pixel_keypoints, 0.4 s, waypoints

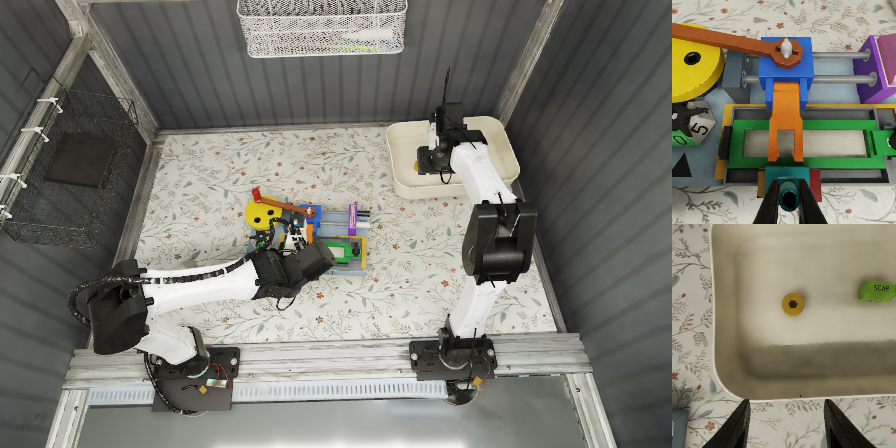R 252 -157 1015, 0 2 100, 100 -4 0, 52. L -81 71 932, 7 -25 96, 100 4 -6, 11. Camera 959, -3 -50 -86

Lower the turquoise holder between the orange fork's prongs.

R607399500580413500609411500 L458571502470543502463543502
